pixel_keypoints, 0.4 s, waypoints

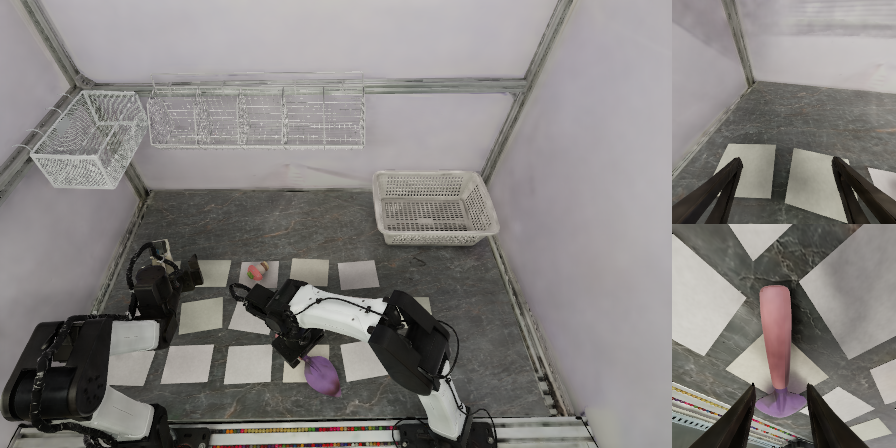R -80 302 833, 4 65 76, 68 -57 46, 50. L -419 100 918, -23 -51 83, 97 -17 16, 92. Camera 883, 1 -63 -78

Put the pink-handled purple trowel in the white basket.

R460665524456708526474680521
